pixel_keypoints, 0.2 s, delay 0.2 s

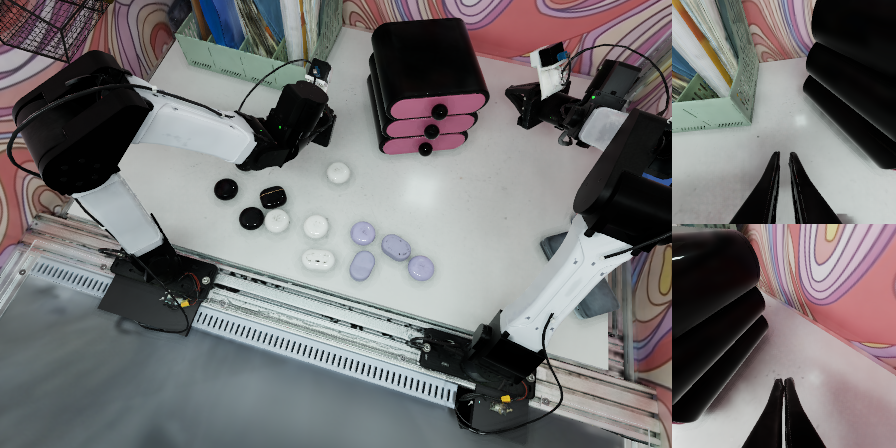R 377 -281 774, -46 -56 69, 86 -47 19, 0. L -29 -239 757, 31 -56 77, 92 38 -10, 9. Camera 696, 0 -39 -92

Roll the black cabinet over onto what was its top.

R720321536660301512665293515 L486363495510335497500331497
